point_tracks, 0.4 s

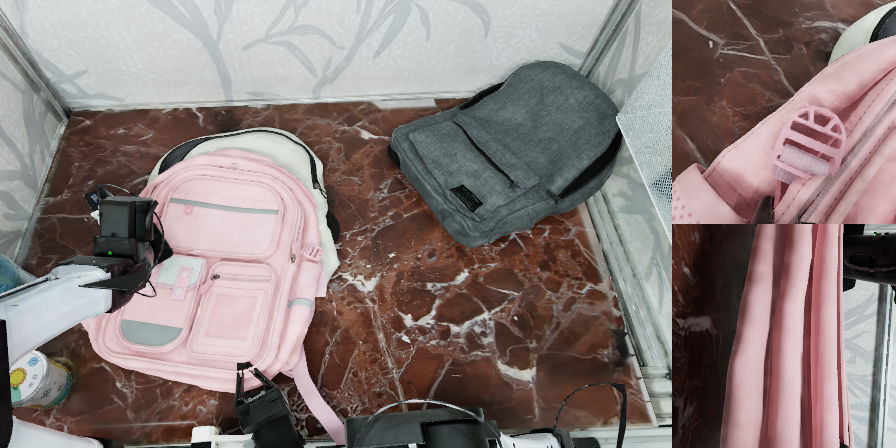R -133 227 705, -47 -70 54, -8 -57 -82, 42. L -353 35 822, -34 -15 93, 83 -51 22, 10. Camera 789, -2 -48 -87
0: (280.4, 448.1, 0.641)
1: (253.4, 378.6, 0.731)
2: (243.9, 365.9, 0.680)
10: (133.4, 259.0, 0.711)
11: (145.4, 239.7, 0.825)
12: (130.0, 248.3, 0.819)

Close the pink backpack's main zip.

0: (280.6, 448.1, 0.641)
1: (250.8, 374.3, 0.714)
2: (247.7, 370.1, 0.697)
10: (133.1, 257.9, 0.709)
11: (144.3, 238.4, 0.823)
12: (131.7, 245.4, 0.818)
